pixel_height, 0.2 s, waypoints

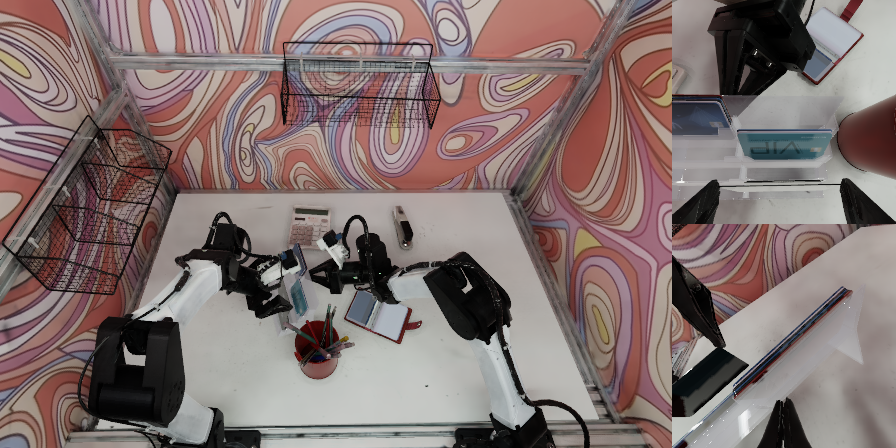R -58 816 494, -96 26 8, 21 50 84, 0. L -116 770 422, 62 76 19, 32 -3 -95, 85. Camera 891, 1 77 63, 100 -1 0

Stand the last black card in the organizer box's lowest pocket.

R310275075501499500500 L282294118500501500496
